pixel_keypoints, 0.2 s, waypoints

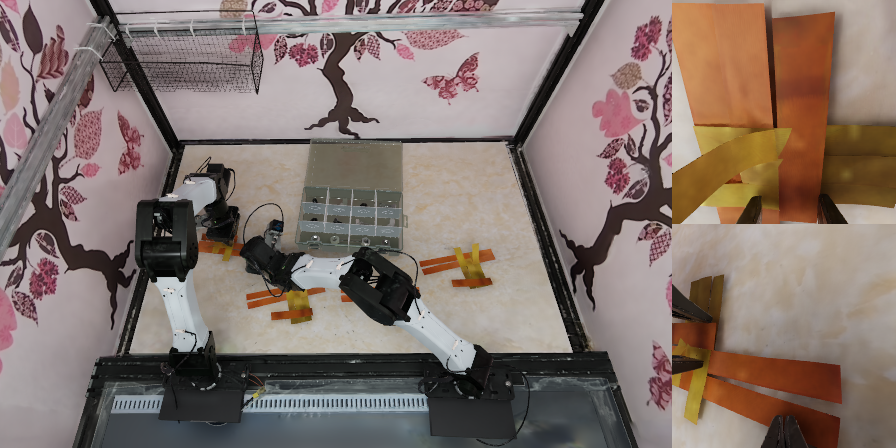R -216 92 1102, -44 -14 89, 86 23 46, 0. L -303 39 1129, 2 54 84, 12 -84 54, 29. Camera 995, -2 -53 -85

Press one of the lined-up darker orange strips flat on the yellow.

R438567506423552507430554506 L383482495398504498392530494
